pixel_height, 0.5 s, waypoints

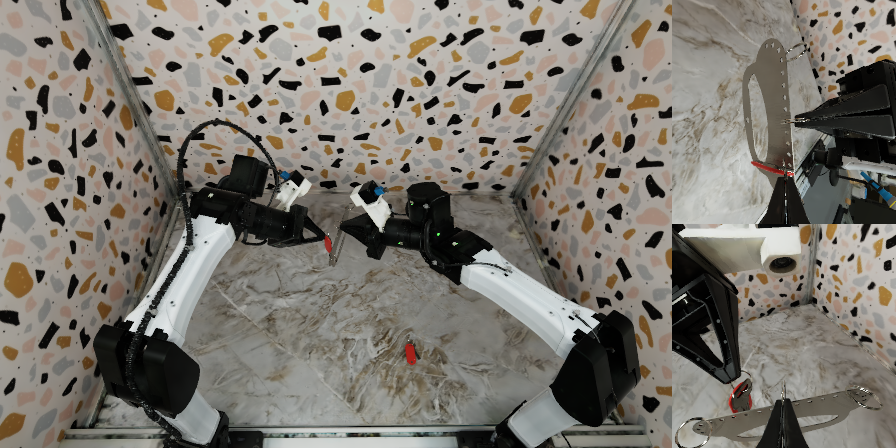R 36 578 475, -87 32 38, 42 4 91, 2. L -20 575 449, 81 56 19, 59 -73 -35, 2. Camera 875, 2 77 64, 100 -2 0

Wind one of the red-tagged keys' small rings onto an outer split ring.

R334243279488469464498 L307232294450470498498
